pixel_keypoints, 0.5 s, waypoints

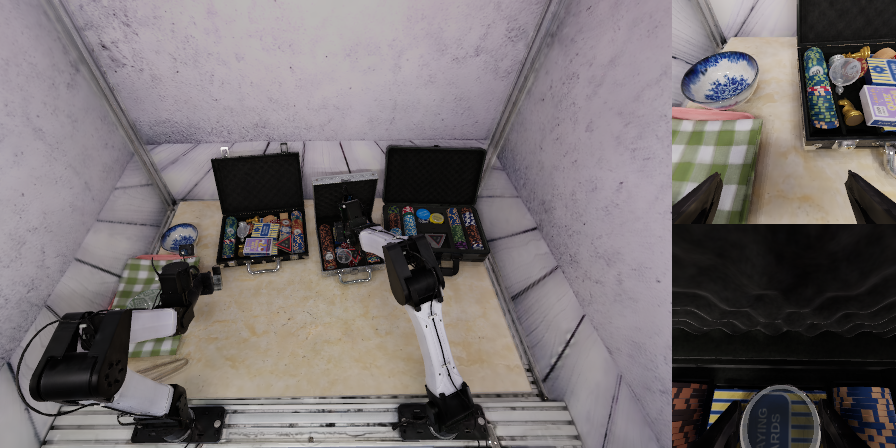R 42 13 1106, -12 -9 99, 99 -12 11, 53. L -400 136 934, -15 -33 93, 99 -7 13, 89. Camera 884, 0 -65 -76

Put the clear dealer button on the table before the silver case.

R525518392509514404528510403 L354601500
